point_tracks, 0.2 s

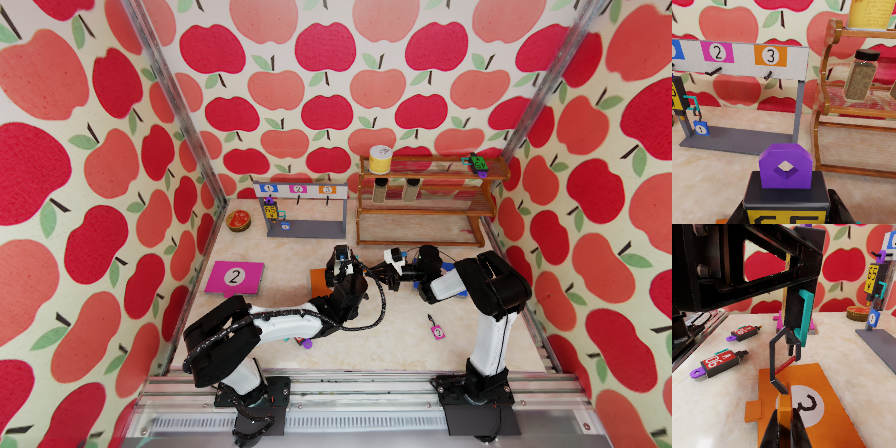R 104 153 863, -100 1 5, 2 -75 66, 7. L 18 91 806, -4 -68 73, 100 -8 -2, 44. Camera 889, 0 -64 -77
0: (407.5, 272.4, 0.858)
1: (369.2, 276.4, 0.854)
2: (368.7, 268.8, 0.872)
10: (344.7, 289.7, 0.718)
11: (352.9, 254.0, 0.806)
12: (331.1, 255.7, 0.807)

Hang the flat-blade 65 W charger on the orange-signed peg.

0: (407.5, 272.4, 0.858)
1: (369.2, 275.3, 0.857)
2: (368.8, 269.8, 0.870)
10: (346.2, 285.9, 0.708)
11: (349.1, 248.4, 0.787)
12: (342.2, 248.6, 0.789)
